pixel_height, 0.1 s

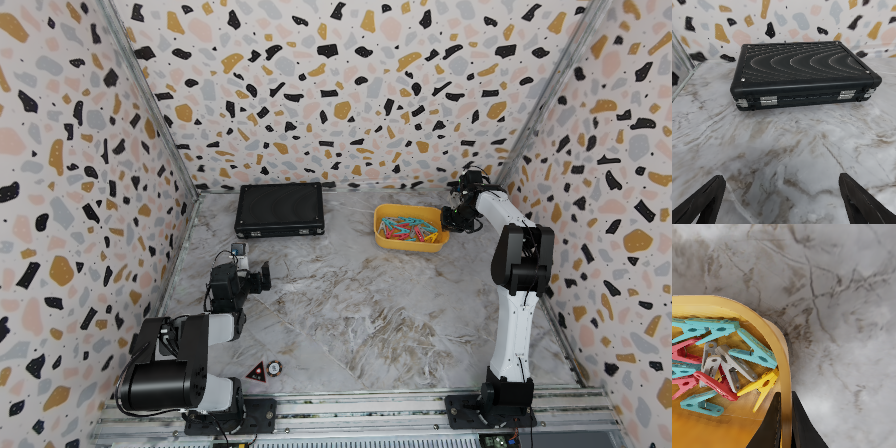R 381 822 667, -13 95 29, 98 17 -10, 5. L -230 786 494, 5 40 91, 100 -3 -4, 94. Camera 879, 1 77 64, 100 -2 0

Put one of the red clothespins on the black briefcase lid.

R446226071501500501495 L254267100491504506495
